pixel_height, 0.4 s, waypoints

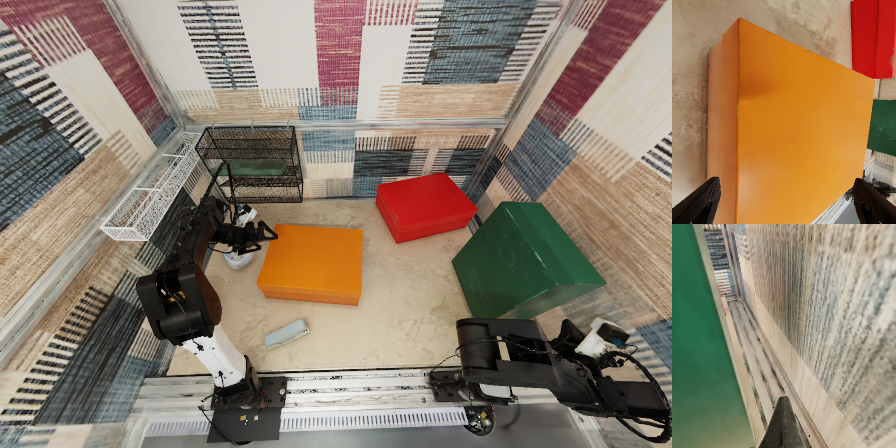R 597 634 171, 40 19 90, 91 0 -41, 0. L -241 623 430, 64 72 27, 75 -66 -1, 93. Camera 796, -1 78 63, 100 1 0

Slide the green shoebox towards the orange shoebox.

R553327131501498501500 L266242173
